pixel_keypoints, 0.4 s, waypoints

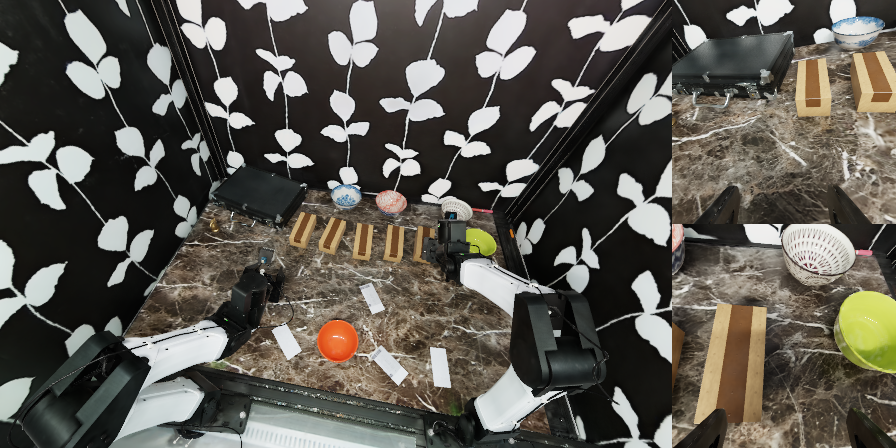R 331 73 859, 27 -9 96, 96 11 -26, 76. L -186 125 784, 6 -47 88, 97 24 6, 60. Camera 797, 3 -64 -77

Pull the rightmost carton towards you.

R602502555579516538606524552 L459654413487609422457597434
